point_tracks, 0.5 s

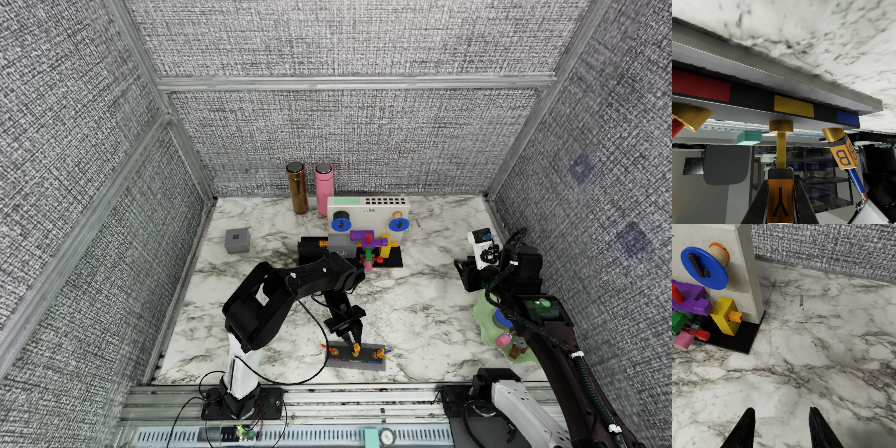R 340 101 779, -20 -25 95, 97 -20 15, 36. L 51 324 782, 35 93 12, 88 -37 30, 15. Camera 887, -1 -63 -78
0: (496.7, 281.8, 0.666)
1: (454.7, 264.2, 0.775)
2: (473.6, 259.6, 0.783)
10: (339.5, 305.2, 0.768)
11: (360.8, 342.3, 0.788)
12: (349.3, 348.8, 0.777)

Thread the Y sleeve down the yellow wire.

0: (496.8, 281.8, 0.666)
1: (454.6, 264.3, 0.775)
2: (473.6, 259.6, 0.783)
10: (339.4, 307.0, 0.781)
11: (358.2, 344.5, 0.800)
12: (351.9, 348.2, 0.794)
